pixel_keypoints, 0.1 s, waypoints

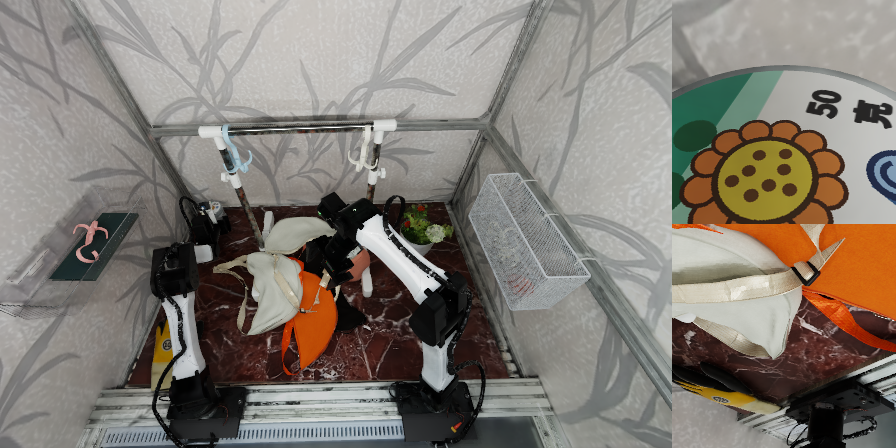R -43 132 748, -46 66 59, 58 73 -37, 93. L -498 -26 1141, -21 -53 82, 97 -18 13, 76. Camera 897, -1 -65 -76

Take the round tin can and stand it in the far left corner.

R505532500472546502497599498 L376519510388493507374496511
